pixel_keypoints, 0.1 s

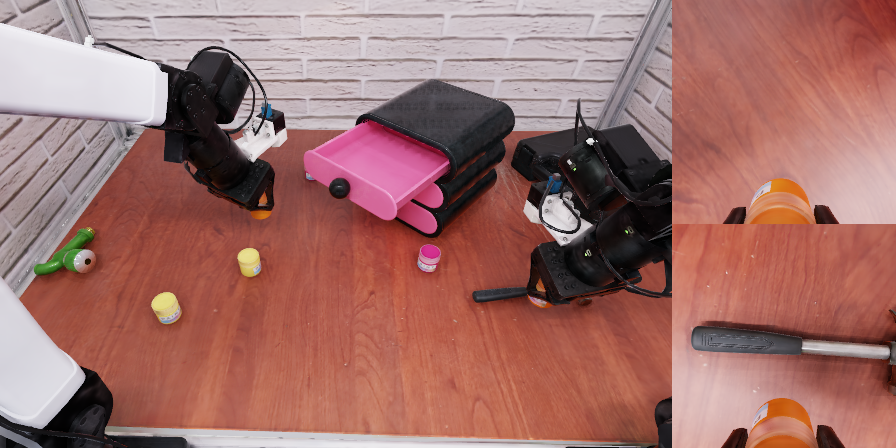R 283 83 534, -6 45 89, 98 -15 15, 33. L -123 -38 632, 25 39 89, 84 37 -40, 32. Camera 502, -1 -73 -68

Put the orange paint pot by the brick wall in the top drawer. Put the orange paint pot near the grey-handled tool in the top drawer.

R770506465693573472722564471 L379354436430436448410422443
